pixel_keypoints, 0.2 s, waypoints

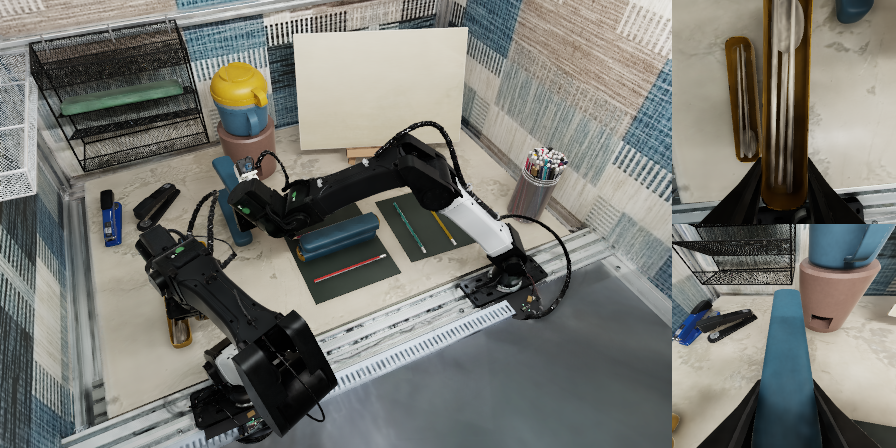R -208 -51 1045, -50 -27 82, 85 -35 40, 47. L -262 158 888, -11 37 92, 96 -21 20, 41. Camera 851, 0 -67 -74

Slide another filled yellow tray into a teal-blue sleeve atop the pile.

R446478497414465496422460481 L343581483367601482357601495
